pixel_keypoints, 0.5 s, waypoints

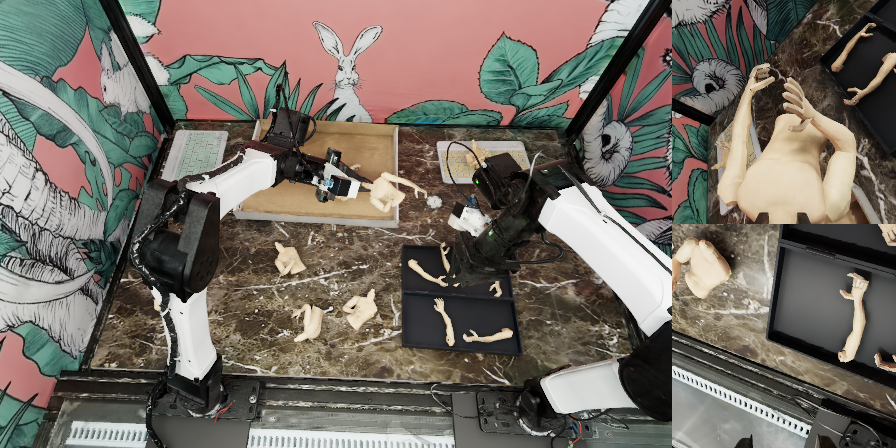R 218 98 709, -36 64 68, 92 15 35, 28. L 59 -79 807, 95 22 24, -28 93 24, 13. Camera 831, -1 -54 -84

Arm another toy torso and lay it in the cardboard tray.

R681534485628580512650592494 L457403535508433548510420556
